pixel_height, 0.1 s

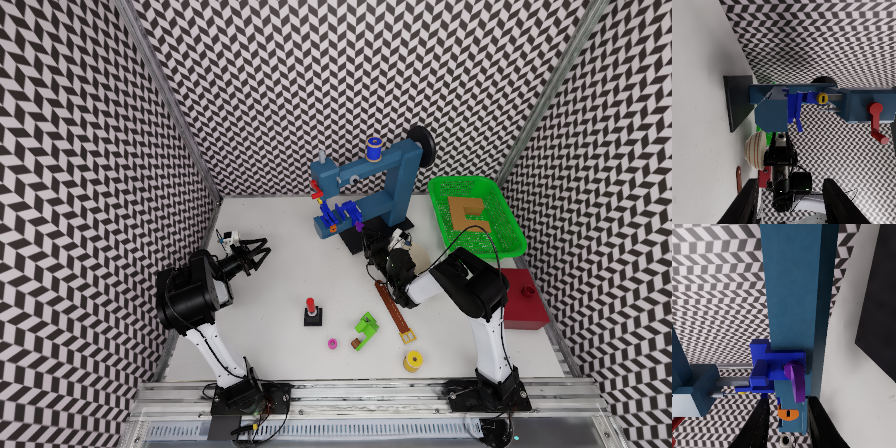R 81 746 563, -45 -2 89, -1 100 1, 31. L -230 730 503, 79 0 61, 0 -100 -1, 44. Camera 884, -1 78 63, 100 2 0

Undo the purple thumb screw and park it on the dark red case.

R365233134498500499499 L265246154500500500501
